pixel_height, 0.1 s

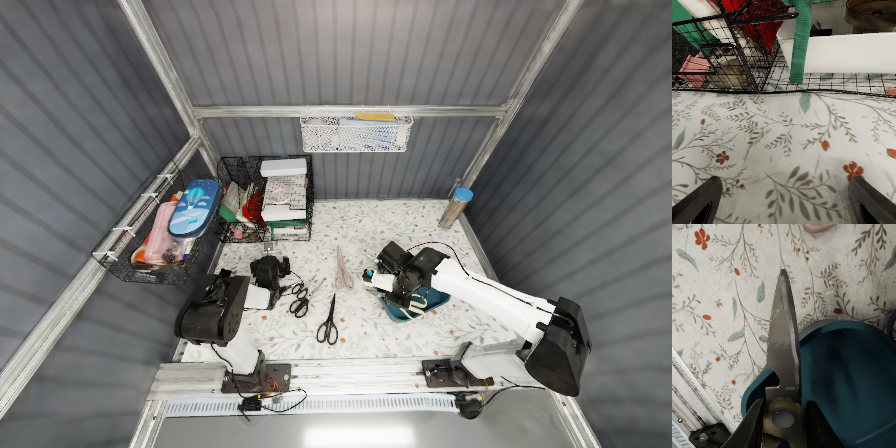R 174 687 251, -12 99 4, 39 1 92, 28. L -273 765 436, -28 47 83, 96 17 23, 90. Camera 798, -1 77 63, 100 1 0

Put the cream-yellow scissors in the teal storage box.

R401287114502450504472 L271260033
